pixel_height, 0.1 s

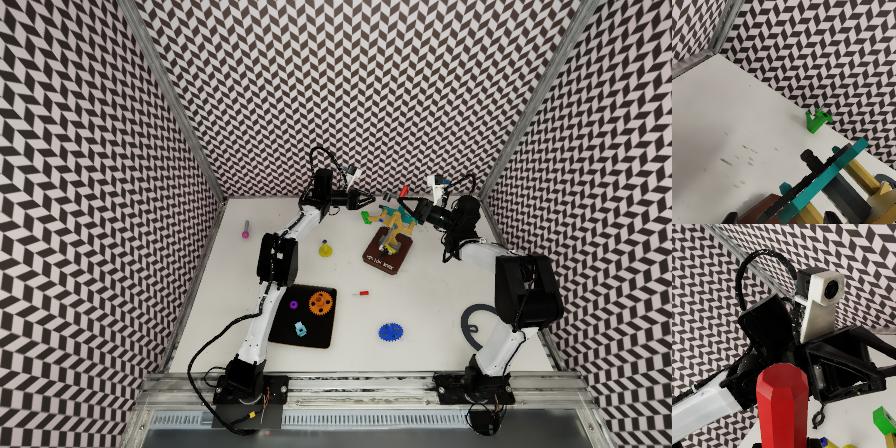R 192 615 583, -86 -6 51, 32 72 62, 15. L 109 699 679, 99 13 11, 16 -54 -83, 37. Camera 881, -1 78 63, 100 2 0

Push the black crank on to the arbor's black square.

R407197251480502509485 L370199175499500501501
